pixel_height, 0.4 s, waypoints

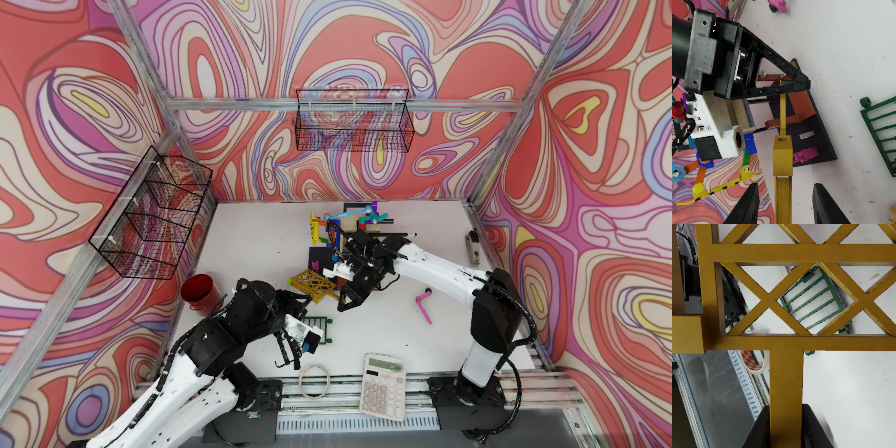R 24 735 314, -54 77 -33, 41 59 69, 18. L -74 664 285, 61 59 54, -33 80 -50, 34. Camera 890, 1 77 64, 100 -1 0

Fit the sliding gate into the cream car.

R343306154501499500482 L312302211501498501501
